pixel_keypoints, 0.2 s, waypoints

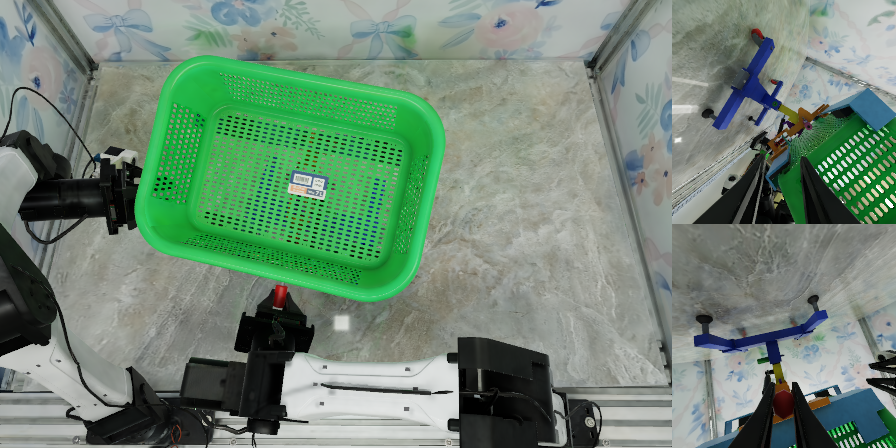R -87 116 719, -2 -53 85, -96 -22 -16, 18. L -265 -47 731, 93 -8 36, 19 -73 -65, 38. Camera 844, -1 -39 -92

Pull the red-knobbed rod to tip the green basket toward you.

R438697536453605520440600524 L247462500331433500333476500
